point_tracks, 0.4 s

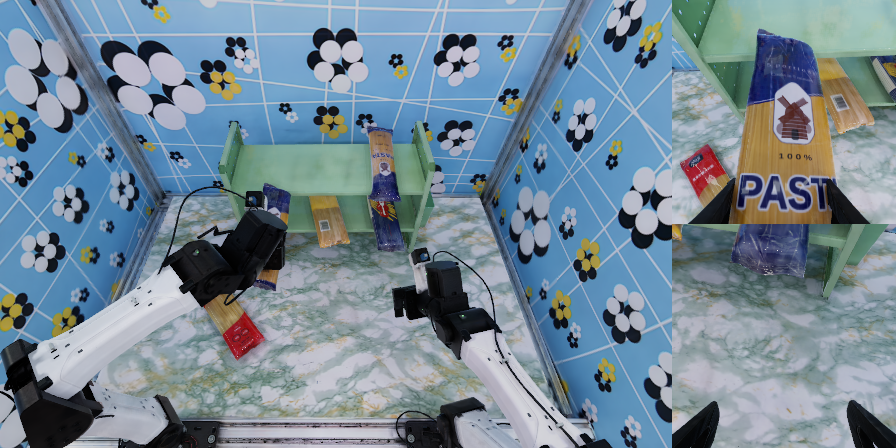R 188 161 826, -14 -7 99, 98 -17 13, 92. L -151 35 730, 2 -23 97, 100 2 -1, 59. Camera 886, 0 -64 -77
0: (435.4, 306.2, 0.708)
1: (391.7, 295.5, 0.819)
2: (435.9, 286.5, 0.834)
10: (250.3, 258.9, 0.613)
11: (283.4, 240.8, 0.730)
12: (246.4, 239.9, 0.731)

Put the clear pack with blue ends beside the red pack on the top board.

0: (435.5, 306.1, 0.708)
1: (391.6, 295.5, 0.819)
2: (435.9, 286.3, 0.834)
10: (252.0, 189.0, 0.647)
11: (278.3, 175.0, 0.757)
12: (261.0, 174.9, 0.760)
